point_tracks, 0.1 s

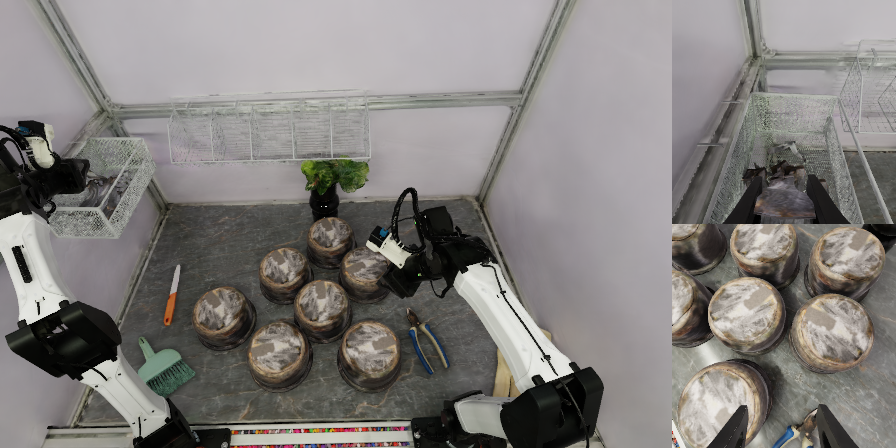R 116 119 781, -50 29 82, 57 -60 56, 50. L -582 -132 767, -4 -49 87, 100 -4 2, 32. Camera 893, -2 -65 -76
0: (424.1, 266.5, 0.683)
1: (379.1, 286.9, 0.761)
2: (393.9, 265.9, 0.800)
10: (38.4, 186.1, 0.662)
11: (88.5, 164.8, 0.767)
12: (65.1, 165.7, 0.766)

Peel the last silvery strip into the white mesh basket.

0: (426.4, 266.3, 0.683)
1: (381.4, 284.2, 0.766)
2: (397.1, 263.2, 0.802)
10: (46.2, 190.2, 0.680)
11: (89.7, 173.4, 0.789)
12: (81.1, 173.8, 0.789)
